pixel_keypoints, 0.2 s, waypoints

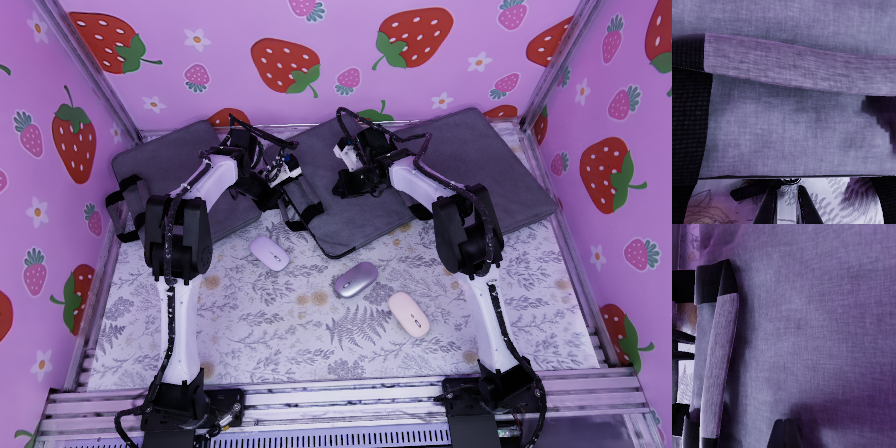R 2 -86 1042, -63 21 75, 74 -14 66, 0. L -139 -54 1053, 51 33 79, 52 61 -60, 12. Camera 910, -2 -49 -87

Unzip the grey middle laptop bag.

R534441512502465514508465513 L405420527437444538432437530
